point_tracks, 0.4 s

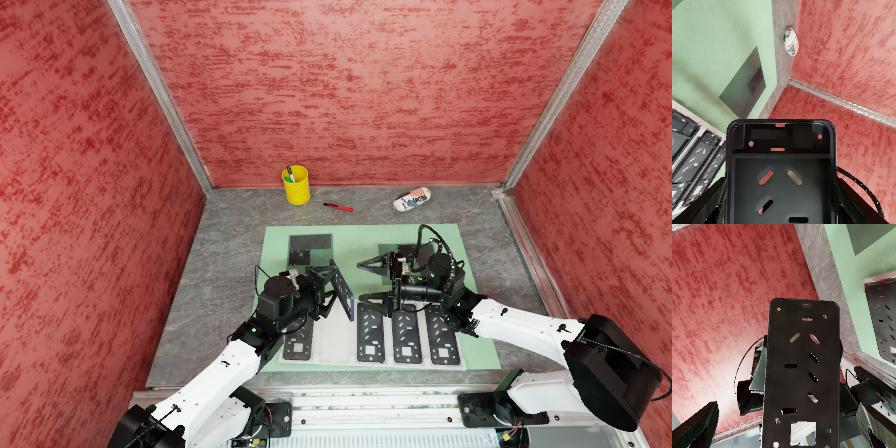R 66 139 737, -97 -5 24, 8 86 51, 95. L -7 144 772, 69 -34 64, -3 -89 -45, 74. Camera 883, -2 -61 -79
0: (415.9, 287.7, 0.707)
1: (362.9, 263.3, 0.708)
2: (364.6, 300.2, 0.766)
10: (295.7, 306.1, 0.696)
11: (332.5, 266.1, 0.751)
12: (333.7, 296.6, 0.793)

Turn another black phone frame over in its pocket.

0: (415.9, 287.6, 0.707)
1: (363.0, 263.1, 0.708)
2: (364.6, 300.0, 0.766)
10: (294.6, 304.5, 0.688)
11: (331.6, 263.0, 0.735)
12: (334.3, 290.5, 0.780)
